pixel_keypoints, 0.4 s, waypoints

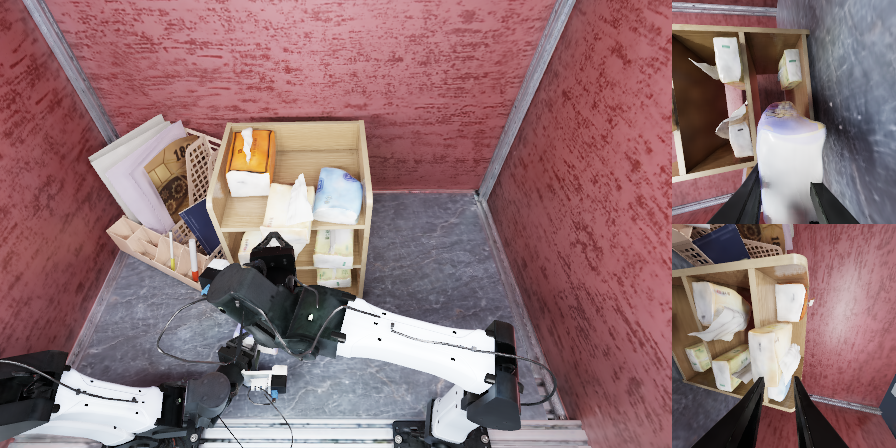R -108 37 640, -14 -58 80, -1 -81 -59, 34. L -177 251 807, 38 -57 73, -9 76 64, 36. Camera 905, 0 -64 -77

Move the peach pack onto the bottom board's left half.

R442624569446568572439513518 L389739500422677497421658503
